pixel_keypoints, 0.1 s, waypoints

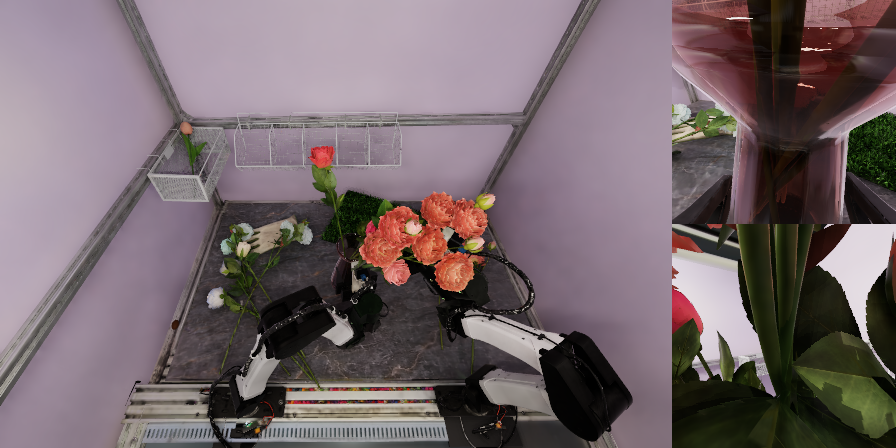R 156 20 661, -66 -75 -2, 59 -52 62, 15. L 46 139 869, -26 -73 64, 97 -18 18, 80. Camera 878, -1 -65 -76

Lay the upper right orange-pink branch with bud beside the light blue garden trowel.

R597565494562512500567505486 L527618500523563496505569505
